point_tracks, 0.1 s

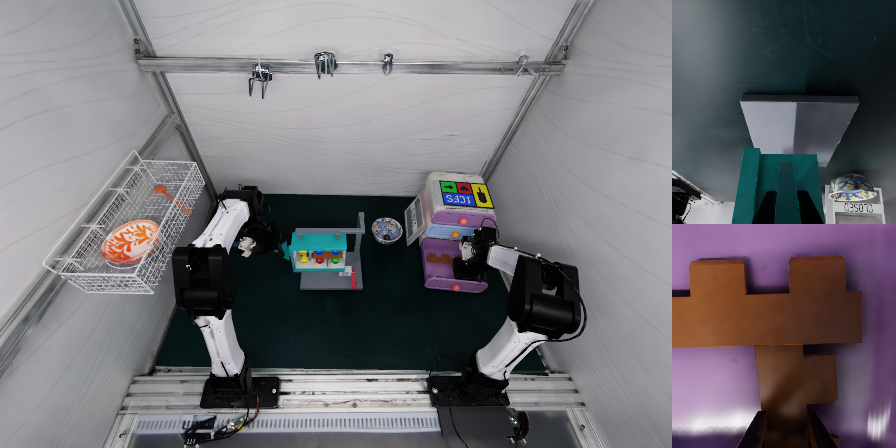R 438 178 958, 2 39 92, 99 11 -7, 26. L -177 90 863, 41 60 69, -1 -75 66, 10. Camera 865, 1 -64 -76
0: (475.3, 266.0, 0.847)
1: (453.3, 273.7, 0.959)
2: (466.5, 275.2, 0.956)
10: (257.5, 230.4, 0.781)
11: (281.1, 248.4, 0.873)
12: (279.9, 256.2, 0.853)

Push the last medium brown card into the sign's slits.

0: (479.3, 262.1, 0.830)
1: (457.3, 270.3, 0.942)
2: (469.1, 271.7, 0.939)
10: (257.4, 230.4, 0.780)
11: (280.9, 249.7, 0.870)
12: (280.1, 254.9, 0.857)
